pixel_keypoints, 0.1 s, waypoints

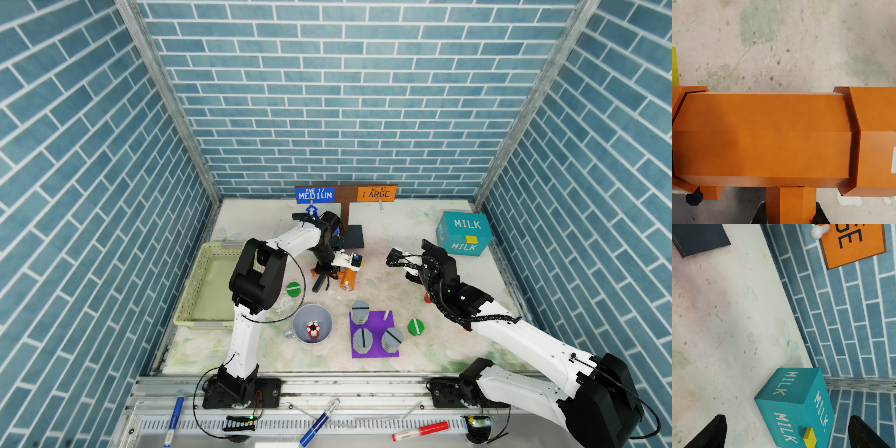R 244 83 811, 0 -43 90, 35 -85 -40, 72. L 1 172 946, 34 68 65, -23 73 -64, 23. Camera 883, 1 -64 -77

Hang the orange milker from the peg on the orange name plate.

R595579500574562502591521497 L490544508502578518504570502
